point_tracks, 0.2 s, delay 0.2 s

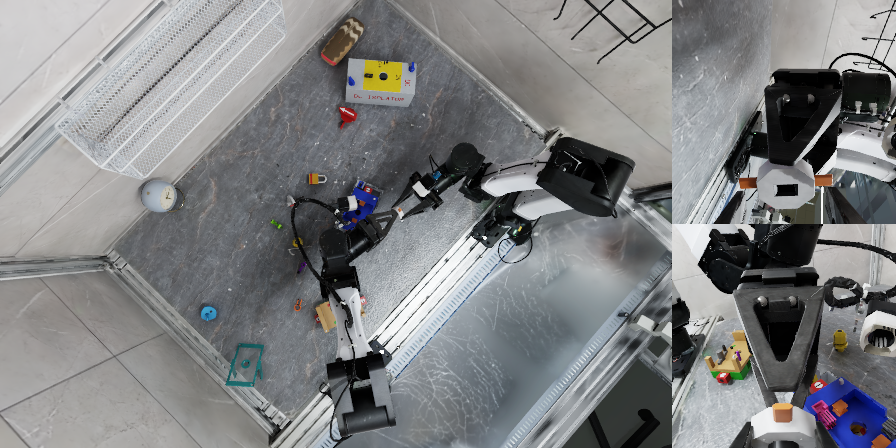R 164 -34 799, -79 61 3, -59 -78 22, 33. L 134 -14 793, 79 -56 25, 8 -30 -95, 46. Camera 928, 0 -7 -100
0: (439.1, 181.3, 0.795)
1: (407.7, 218.8, 0.793)
2: (394.2, 202.6, 0.805)
10: (352.2, 246.3, 0.764)
11: (392.9, 214.2, 0.762)
12: (386.4, 222.6, 0.825)

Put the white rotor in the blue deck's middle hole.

0: (439.1, 181.3, 0.795)
1: (406.8, 217.7, 0.794)
2: (395.1, 203.6, 0.804)
10: (355.5, 243.4, 0.770)
11: (396.2, 211.8, 0.766)
12: (390.0, 220.2, 0.829)
